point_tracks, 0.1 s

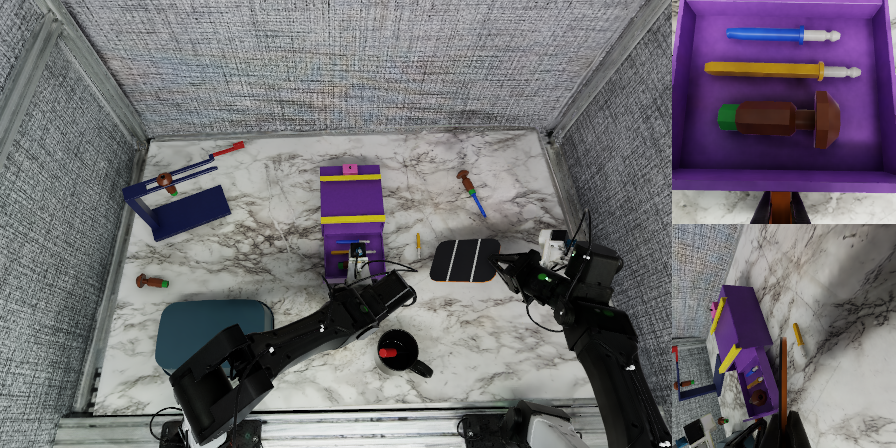R 323 73 810, -48 -34 81, 50 65 57, 4. L 45 139 892, -2 -16 99, 100 -4 1, 10. Camera 914, 0 -44 -90
0: (549.5, 287.6, 0.713)
1: (493.7, 256.4, 0.803)
2: (497.0, 263.4, 0.817)
10: (360.7, 305.5, 0.774)
11: (363.1, 285.9, 0.893)
12: (349.6, 286.4, 0.892)

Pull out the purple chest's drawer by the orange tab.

0: (549.5, 287.5, 0.713)
1: (494.0, 257.0, 0.804)
2: (496.7, 262.9, 0.816)
10: (361.1, 309.1, 0.767)
11: (361.0, 289.9, 0.886)
12: (352.0, 290.3, 0.886)
